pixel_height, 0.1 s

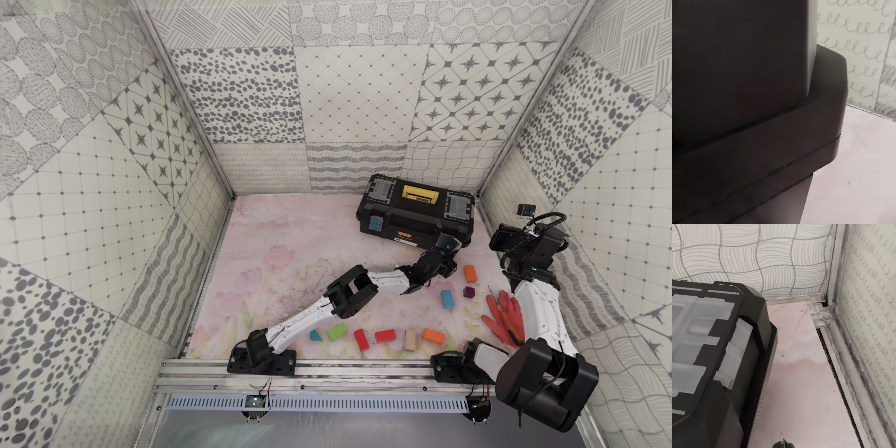R 490 646 480, 17 36 92, 98 1 -18, 0. L 414 844 508, 81 17 56, 57 0 -82, 0. Camera 895, -2 79 61, 100 2 0

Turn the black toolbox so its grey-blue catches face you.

R502228248 L448250048500493501500
